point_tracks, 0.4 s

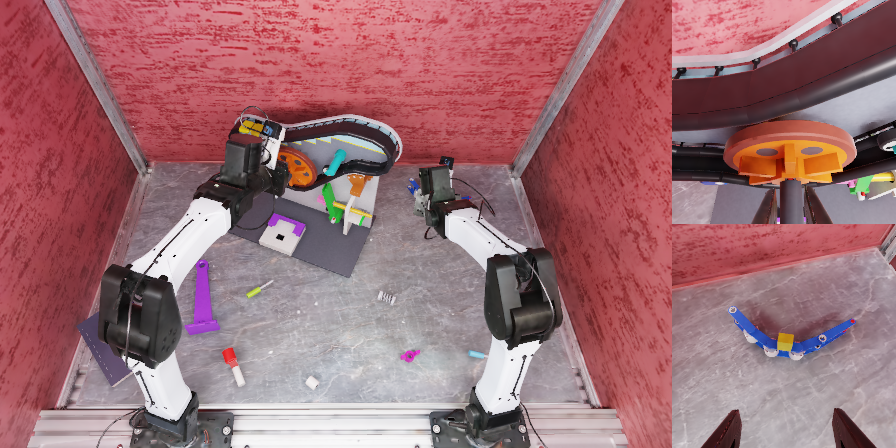R 258 -59 1054, 22 -19 96, 96 20 -18, 57. L -128 -134 941, 32 -37 87, 92 33 -20, 19. Camera 962, 3 -57 -82
0: (437.1, 207.9, 0.939)
1: (421.4, 198.0, 1.061)
2: (451.6, 203.7, 1.047)
10: (254.4, 180.4, 0.836)
11: (287.8, 168.2, 0.937)
12: (272.6, 163.1, 0.945)

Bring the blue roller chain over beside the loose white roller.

0: (434.0, 199.1, 0.971)
1: (420.8, 191.2, 1.094)
2: (449.2, 199.9, 1.079)
10: (254.4, 180.4, 0.836)
11: (287.9, 168.2, 0.937)
12: (272.5, 163.1, 0.945)
